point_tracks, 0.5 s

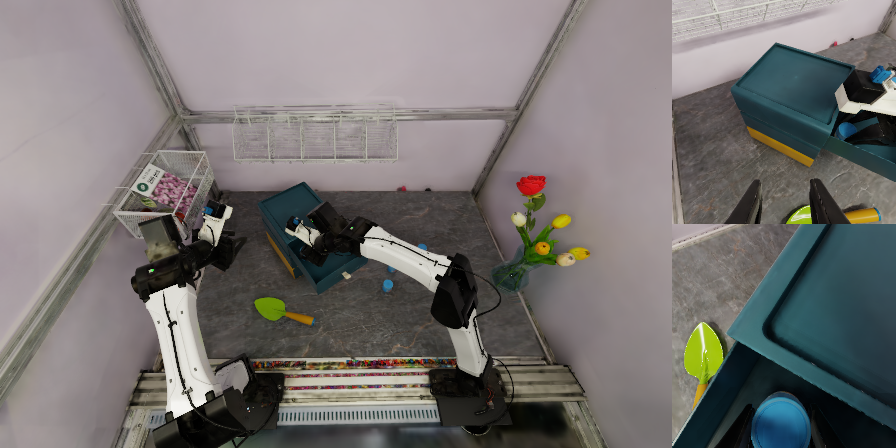R -91 84 834, -59 27 76, 42 -70 57, 32. L -249 35 687, 40 -28 87, 89 36 -29, 34. Camera 891, 1 -62 -78
0: (328.4, 242.8, 0.742)
1: (301.9, 258.2, 0.819)
2: (310.1, 245.2, 0.849)
10: (195.9, 256.2, 0.582)
11: (244.9, 242.0, 0.679)
12: (228.1, 233.9, 0.695)

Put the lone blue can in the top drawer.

0: (330.0, 243.8, 0.741)
1: (303.4, 257.9, 0.819)
2: (310.7, 246.2, 0.845)
10: (195.9, 256.2, 0.582)
11: (245.0, 242.0, 0.679)
12: (228.1, 233.9, 0.695)
